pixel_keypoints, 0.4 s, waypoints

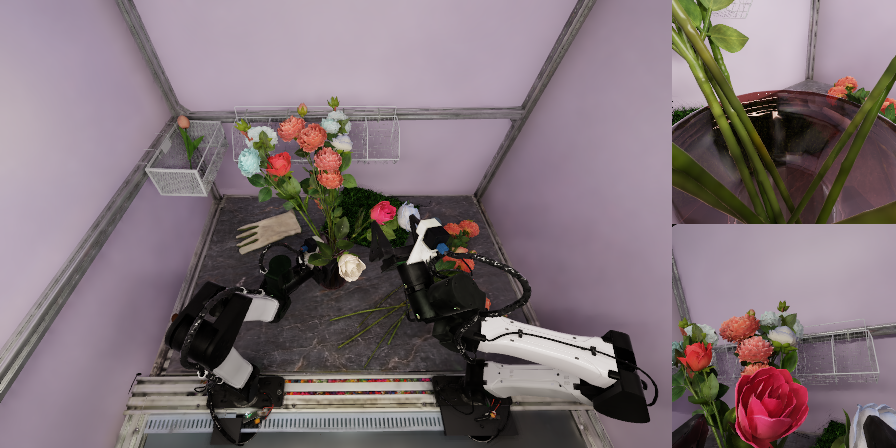R 122 0 576, -28 -89 37, 92 -14 35, 91. L -16 86 844, 75 -48 46, 67 57 -48, 66. Camera 880, 0 -63 -78

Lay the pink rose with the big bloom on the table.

R564550550517484548563470553 L463575500503554503487530497
